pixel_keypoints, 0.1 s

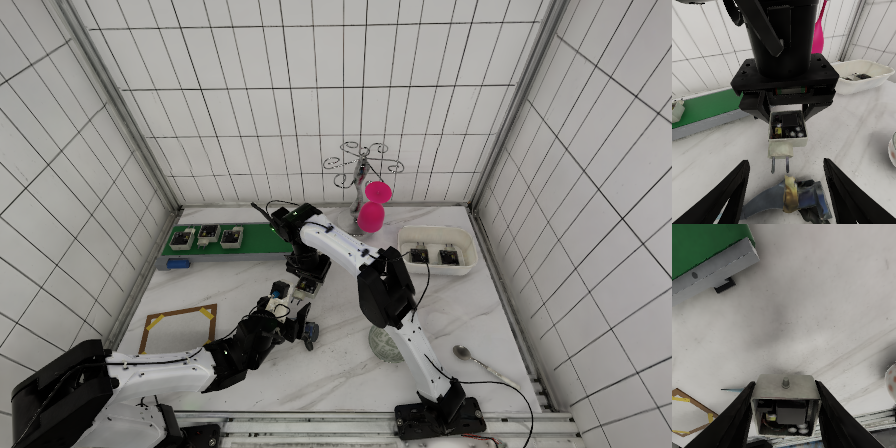R -68 150 877, 5 64 76, 93 25 -28, 59. L -108 200 800, 38 -40 84, 92 29 -28, 76. Camera 860, -2 -67 -74

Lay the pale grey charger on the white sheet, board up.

R471541495466572496487582500 L432665500476628499441606501
